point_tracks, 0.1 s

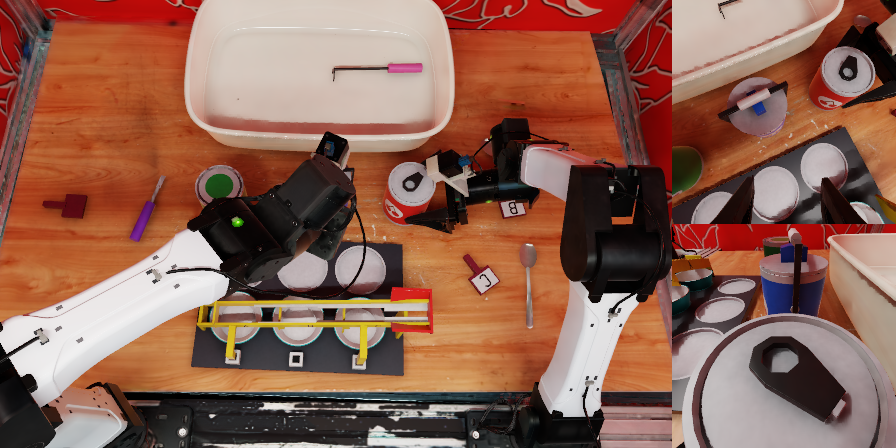R 126 -46 909, -96 12 25, -2 -92 38, 76. L -18 -19 757, 27 -20 94, 90 41 -17, 43. Camera 860, 3 -37 -93
0: (483.8, 187.0, 0.878)
1: (412.7, 223.2, 0.890)
2: (408.7, 171.9, 0.927)
10: (294.6, 228.3, 0.644)
11: (343.6, 219.5, 0.752)
12: (303.4, 201.4, 0.762)

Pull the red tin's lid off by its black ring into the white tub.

0: (483.6, 187.0, 0.878)
1: (411.7, 211.9, 0.898)
2: (409.4, 182.5, 0.919)
10: (319.3, 217.2, 0.642)
11: (374.0, 211.1, 0.742)
12: (337.4, 187.3, 0.756)
